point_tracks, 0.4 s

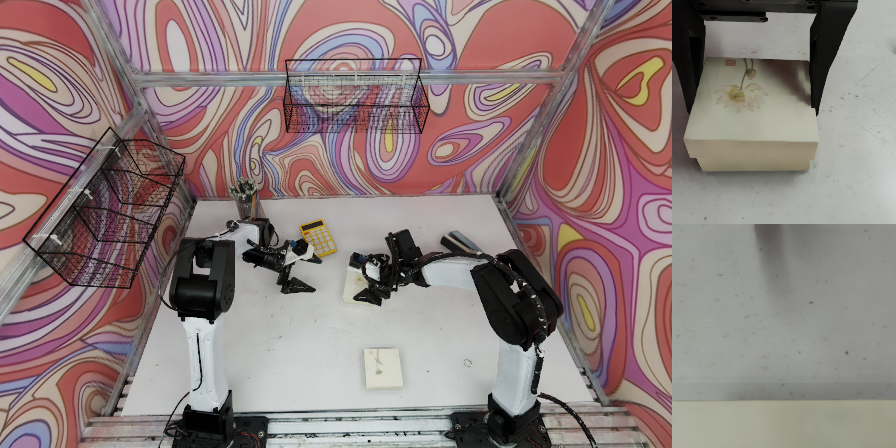R 67 172 915, -71 34 61, 17 -77 62, 86. L -61 140 884, 90 38 21, -16 75 -65, 90. Camera 845, -1 -66 -75
0: (394.3, 274.1, 0.841)
1: (357.2, 301.4, 0.882)
2: (361.8, 268.5, 0.948)
10: (272.8, 259.4, 0.859)
11: (309.5, 292.5, 0.848)
12: (317.9, 258.5, 0.919)

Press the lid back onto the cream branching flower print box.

0: (394.9, 277.4, 0.839)
1: (358.8, 305.6, 0.878)
2: (362.9, 274.1, 0.945)
10: (272.8, 259.4, 0.859)
11: (309.4, 292.7, 0.848)
12: (317.9, 258.4, 0.919)
